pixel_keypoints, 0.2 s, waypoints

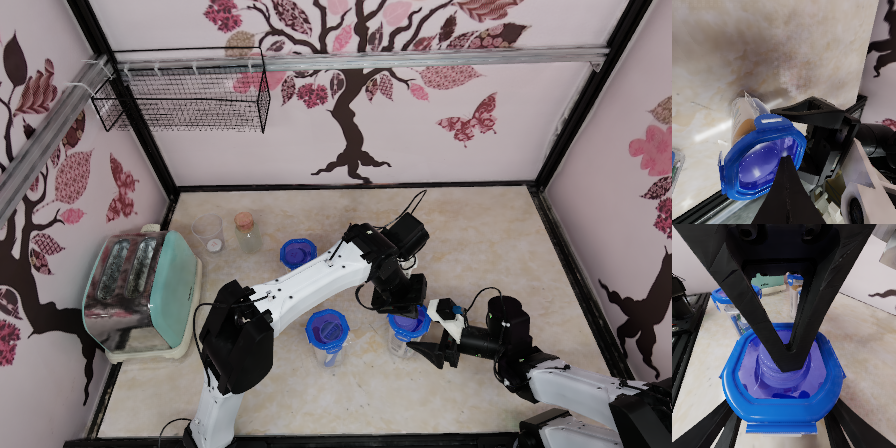R 172 221 816, -86 -7 50, 39 -71 59, 72. L 157 180 784, 48 64 60, 84 -16 -52, 0. Camera 882, -2 -64 -77

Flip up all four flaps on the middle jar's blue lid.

R641676497576685501587634499 L553589507578637509569638509
